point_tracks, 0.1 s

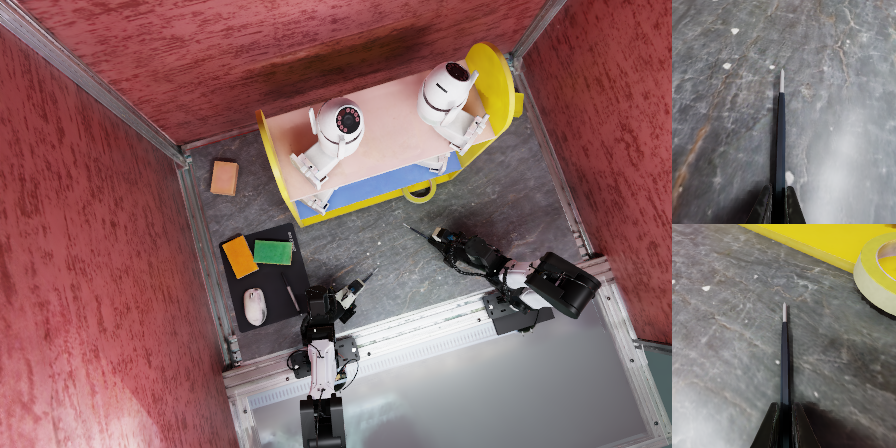R 302 51 1318, -70 -33 64, 52 -84 15, 7. L 53 207 1293, 57 -36 74, 69 70 -19, 6. Camera 1328, 0 -15 -99
0: (467.7, 254.9, 1.242)
1: (431.0, 244.2, 1.316)
2: (435.2, 236.9, 1.320)
10: (330.4, 312.2, 1.204)
11: (356.3, 295.1, 1.290)
12: (350.3, 288.8, 1.295)

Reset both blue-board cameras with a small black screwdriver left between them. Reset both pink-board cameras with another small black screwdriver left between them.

0: (468.6, 252.9, 1.206)
1: (430.9, 234.1, 1.256)
2: (434.8, 229.3, 1.262)
10: (329.8, 312.6, 1.151)
11: (357.8, 287.7, 1.221)
12: (352.4, 283.5, 1.226)
